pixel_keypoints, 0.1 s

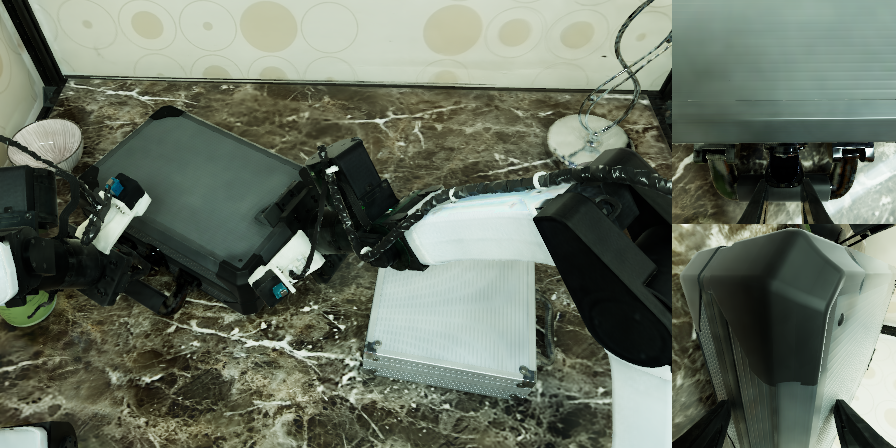R -75 16 792, -65 8 75, -55 -74 -40, 78. L -272 55 776, 32 8 94, 84 43 -32, 25. Camera 719, 0 -61 -79

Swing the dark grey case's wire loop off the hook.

R506514503471560503430487509 L231566502308581503286562501
